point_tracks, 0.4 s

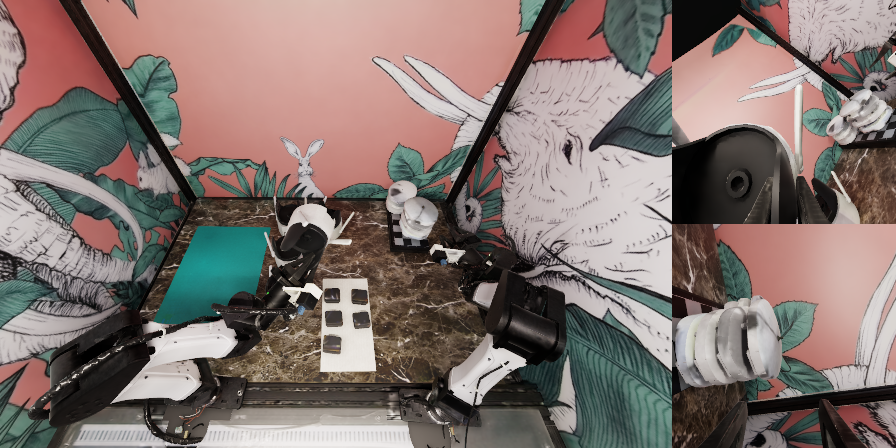R 360 29 797, -38 -70 60, 19 -70 -69, 53. L -58 89 609, 66 -72 22, 58 67 47, 16. Camera 795, 1 -64 -77
0: (473.7, 262.3, 0.725)
1: (441.6, 240.2, 0.823)
2: (452.8, 225.1, 0.772)
10: (278.1, 298.0, 0.583)
11: (317.0, 264.3, 0.618)
12: (307.8, 255.4, 0.601)

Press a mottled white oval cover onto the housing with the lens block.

0: (473.9, 262.0, 0.734)
1: (444.4, 238.6, 0.832)
2: (453.3, 224.7, 0.775)
10: (276.6, 297.7, 0.582)
11: (311.7, 260.1, 0.616)
12: (308.6, 257.1, 0.599)
